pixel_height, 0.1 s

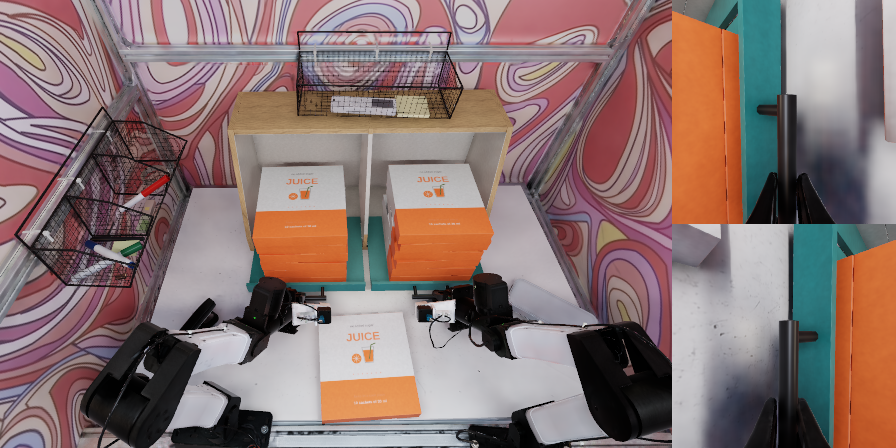R 253 833 441, -41 62 67, -1 -74 68, 12. L -90 831 435, 39 62 68, 0 74 -67, 12. Camera 870, 0 78 63, 100 0 0

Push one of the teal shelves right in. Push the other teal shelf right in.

R436289039503500500488 L302291040503500500488
